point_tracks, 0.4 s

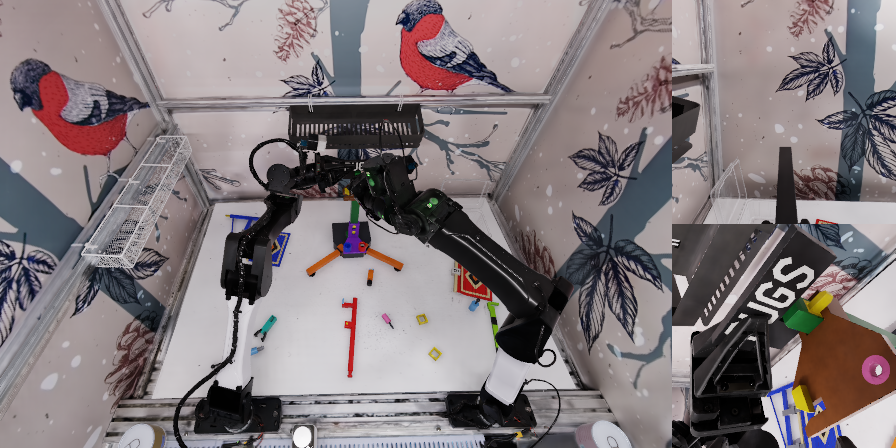R 59 -88 726, -28 -34 90, 60 66 44, 45. L 37 -153 803, 97 -19 -15, 5 76 -65, 8. Camera 876, -1 -65 -76
0: (381.5, 200.8, 0.618)
1: (352.8, 177.1, 0.711)
2: (368.2, 196.6, 0.740)
10: (306.5, 175.8, 0.821)
11: (350.3, 169.6, 0.794)
12: (349.5, 162.9, 0.812)

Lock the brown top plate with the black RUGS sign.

0: (381.5, 200.9, 0.618)
1: (352.7, 177.1, 0.711)
2: (368.2, 196.6, 0.740)
10: (306.2, 176.4, 0.825)
11: (349.2, 168.1, 0.796)
12: (348.7, 163.5, 0.810)
